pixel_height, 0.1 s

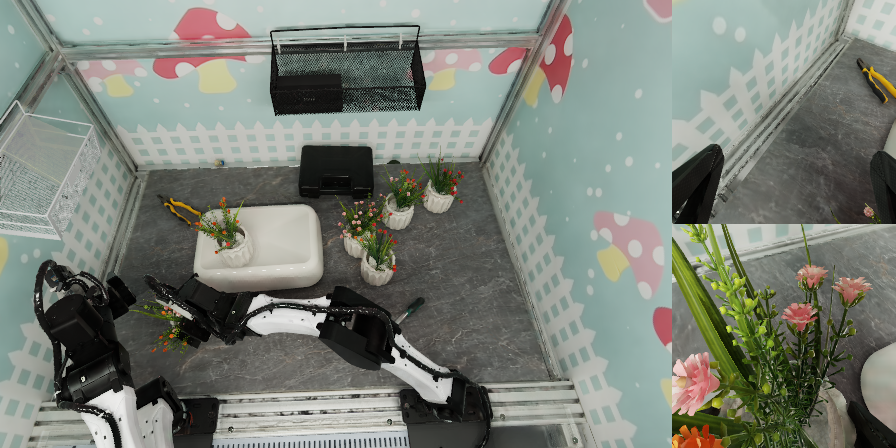R -345 876 328, -72 66 23, 30 -1 95, 86. L -495 725 324, -55 37 75, 81 0 59, 91. Camera 957, 1 83 56, 100 -1 0

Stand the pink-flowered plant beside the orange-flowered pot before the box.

R185317081501498503477 L090290233500500500501
